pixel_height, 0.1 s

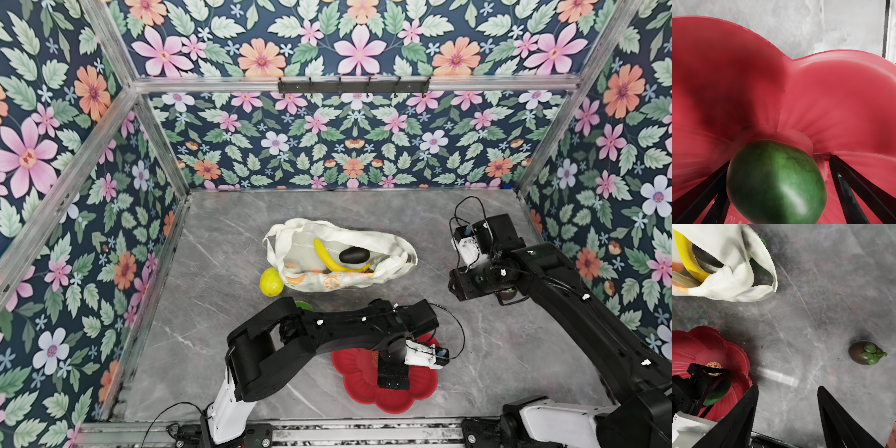R 290 709 401, -12 92 37, 96 1 29, 59. L 145 858 266, 23 97 -5, -14 -2 -99, 90. Camera 882, 0 78 63, 100 0 0

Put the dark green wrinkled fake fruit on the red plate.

R464284173500500500501 L399366026500501498501
